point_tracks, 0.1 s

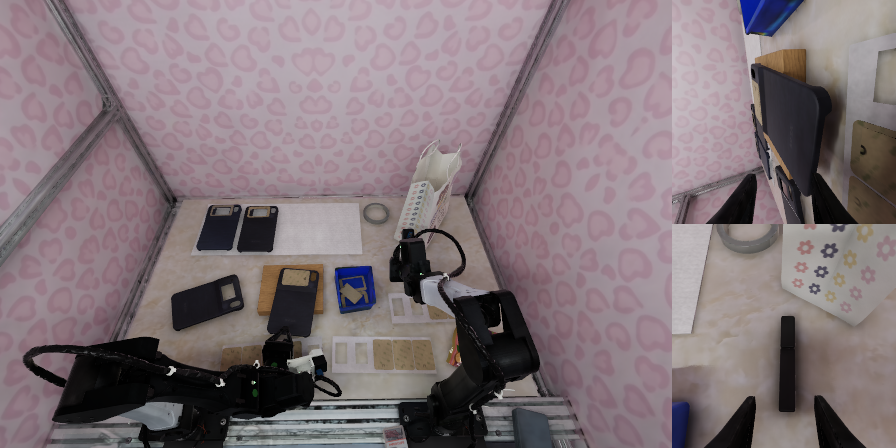R 203 123 967, 1 -8 100, 100 0 -1, 42. L -131 293 817, 8 -44 89, -2 89 45, 42. Camera 890, 0 -64 -77
0: (411.0, 273.3, 0.847)
1: (392.0, 264.2, 0.967)
2: (412.4, 264.1, 0.967)
10: (273.6, 378.0, 0.710)
11: (286.1, 345.8, 0.831)
12: (285.0, 328.3, 0.803)

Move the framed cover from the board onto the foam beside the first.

0: (411.4, 273.2, 0.845)
1: (392.8, 261.9, 0.965)
2: (413.1, 262.4, 0.963)
10: (273.7, 377.9, 0.710)
11: (286.1, 345.9, 0.831)
12: (285.0, 328.3, 0.803)
